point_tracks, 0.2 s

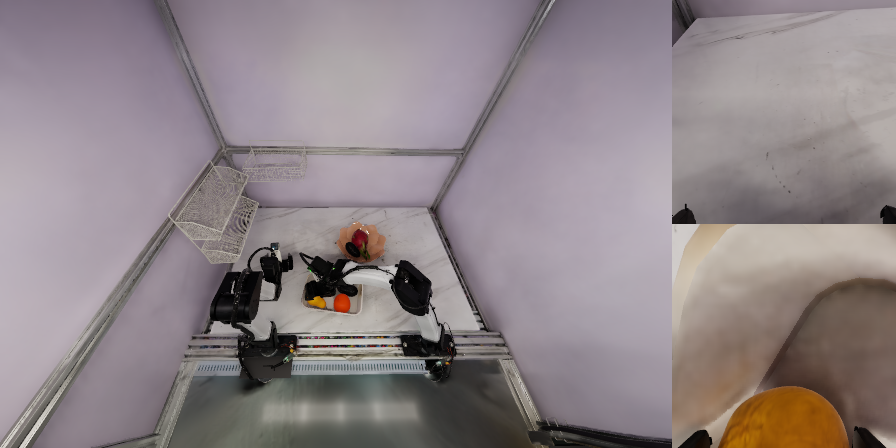R -92 309 847, -47 64 61, 82 5 57, 71. L -277 153 950, -14 -41 90, 99 -2 15, 93. Camera 890, 2 -64 -77
0: (326.8, 283.1, 0.773)
1: (305.0, 297.6, 0.820)
2: (323.7, 294.2, 0.873)
10: (275.3, 271.5, 0.843)
11: (290.6, 255.3, 0.959)
12: (266.5, 256.3, 0.942)

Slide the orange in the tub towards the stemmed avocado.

0: (330.8, 279.1, 0.754)
1: (308.2, 294.5, 0.801)
2: (327.0, 291.0, 0.853)
10: (275.3, 271.5, 0.842)
11: (290.6, 255.2, 0.959)
12: (266.5, 256.3, 0.942)
